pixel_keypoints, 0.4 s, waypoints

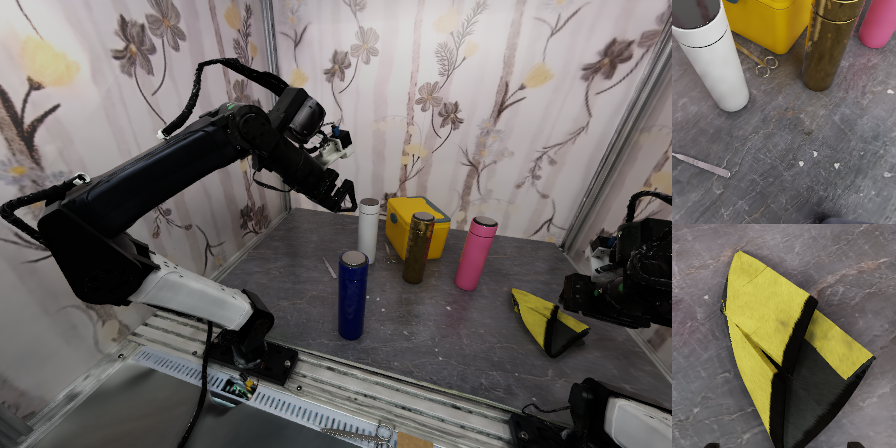R 486 159 506, 28 37 88, 90 21 -38, 50. L -1 -55 549, 55 37 75, 65 37 -66, 100. Camera 536, 0 -88 -48

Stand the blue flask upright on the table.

R785608500719609502766628498 L439440406502510371475473414
